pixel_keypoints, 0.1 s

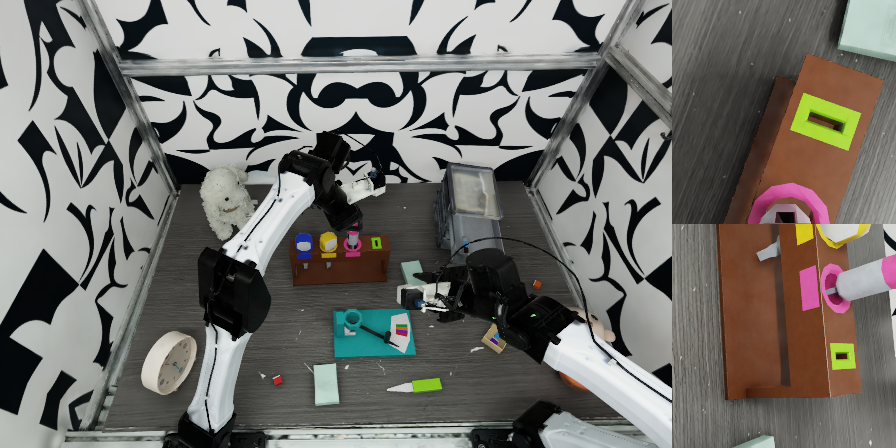R 168 120 769, -57 -9 82, 4 -100 -8, 29. L 40 -9 880, 46 39 80, 38 73 -57, 40. Camera 889, 0 -63 -78

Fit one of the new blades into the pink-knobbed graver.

R633611500582608500583569500 L495468527520507537516498511
